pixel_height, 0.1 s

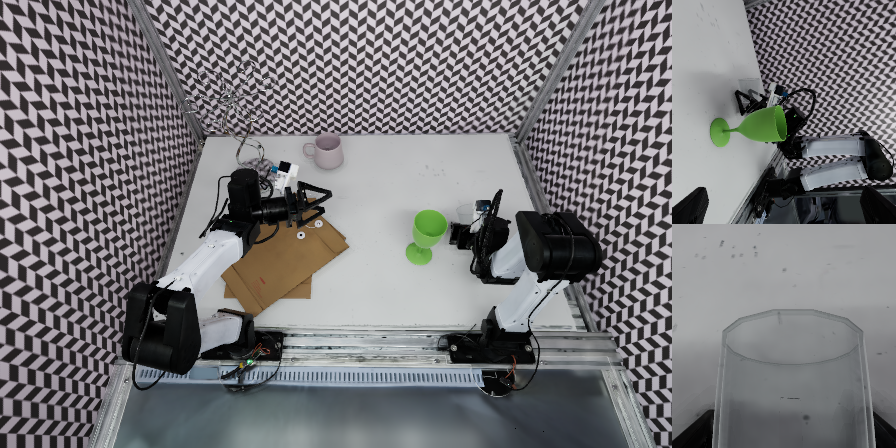R 374 879 543, 3 51 86, 100 0 -4, 86. L -46 655 472, 95 16 27, 23 -95 -21, 93. Camera 895, -2 85 53, 100 2 0

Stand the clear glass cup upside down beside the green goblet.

R471221035509502499499 L323203240500500500501
